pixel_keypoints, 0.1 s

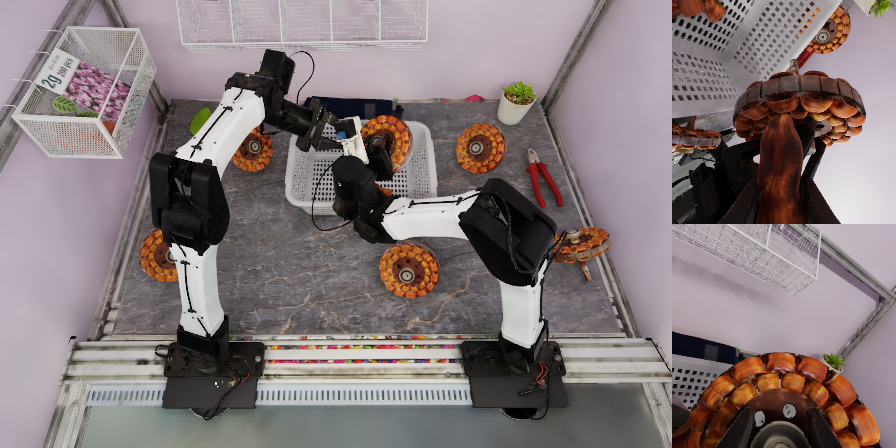R 89 -177 854, 36 -80 49, 82 2 -57, 31. L 20 -177 840, 89 26 36, 37 -89 -26, 24. Camera 872, -2 -51 -86

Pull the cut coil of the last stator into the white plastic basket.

R523438500537376490545374510 L454341494511359493504385491
